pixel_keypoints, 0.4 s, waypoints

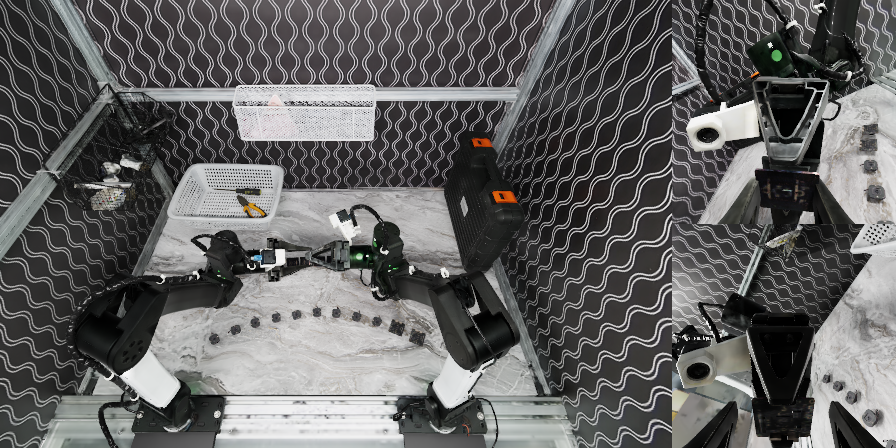R -57 80 773, -100 0 1, 1 18 98, 66. L -70 81 772, 100 -7 3, 8 98 -18, 37. Camera 879, 0 -63 -78

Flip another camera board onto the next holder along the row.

R526549500476548523477550480 L421556500472566501470535499
